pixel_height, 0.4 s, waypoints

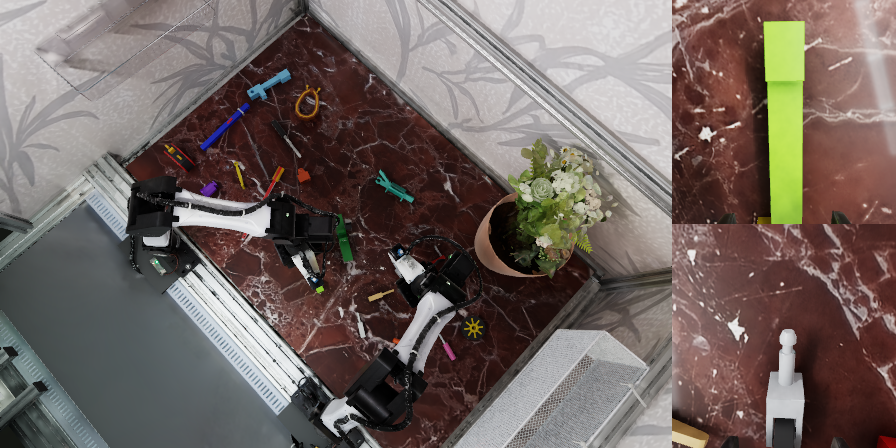R 182 1128 106, -24 93 29, 79 1 61, 41. L -79 1107 154, 12 96 -23, -89 1 -45, 43. Camera 1166, 0 98 21, 100 0 0

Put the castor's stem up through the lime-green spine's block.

R404275019500503498501 L305260036500498500499
